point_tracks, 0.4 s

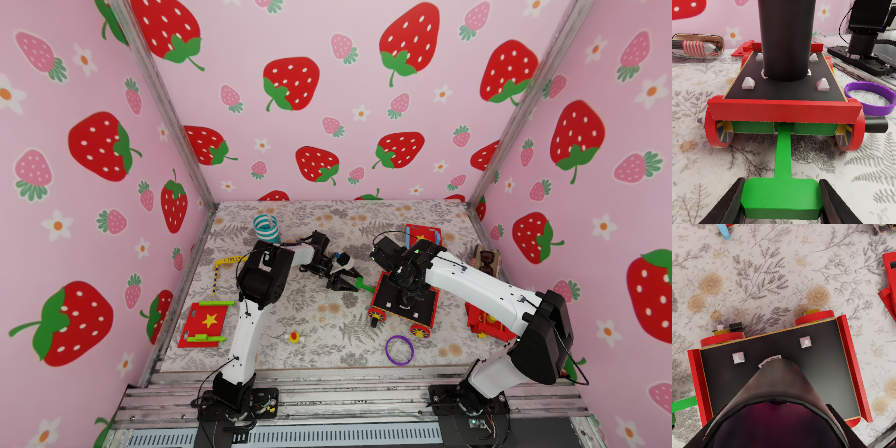R 218 170 792, 29 29 91, 81 43 -39, 60. L 68 196 914, 91 41 -6, -35 69 -63, 47. Camera 863, 1 -67 -74
0: (409.4, 277.9, 0.683)
1: (398.9, 275.6, 0.808)
2: (424.2, 289.7, 0.776)
10: (323.8, 267.6, 0.921)
11: (353.2, 291.2, 0.893)
12: (359.3, 274.5, 0.935)

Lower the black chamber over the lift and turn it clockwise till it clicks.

0: (409.6, 278.1, 0.684)
1: (394.7, 273.0, 0.815)
2: (428.7, 293.0, 0.772)
10: (323.5, 267.9, 0.920)
11: (351.5, 295.3, 0.882)
12: (360.3, 271.4, 0.943)
